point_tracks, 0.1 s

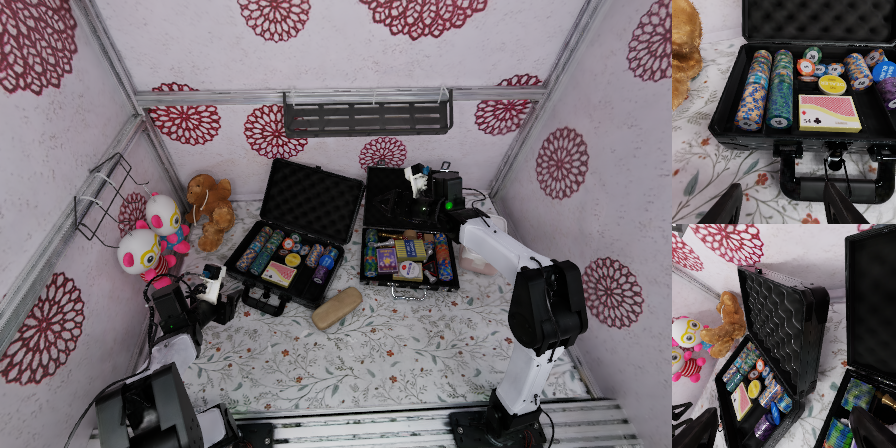R 144 -55 882, -71 -16 68, 67 12 73, 91. L -285 177 847, 30 -32 90, 94 27 -22, 57. Camera 868, 0 -65 -76
0: (427.0, 209.9, 0.800)
1: (376.3, 200.9, 0.842)
2: (398.4, 207.4, 0.923)
10: (198.3, 316.3, 0.739)
11: (242.1, 294.9, 0.839)
12: (217.1, 285.8, 0.856)

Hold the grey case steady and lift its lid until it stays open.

0: (427.0, 209.9, 0.800)
1: (376.2, 200.8, 0.841)
2: (398.5, 207.4, 0.923)
10: (198.5, 315.7, 0.738)
11: (243.3, 294.6, 0.836)
12: (217.5, 284.8, 0.854)
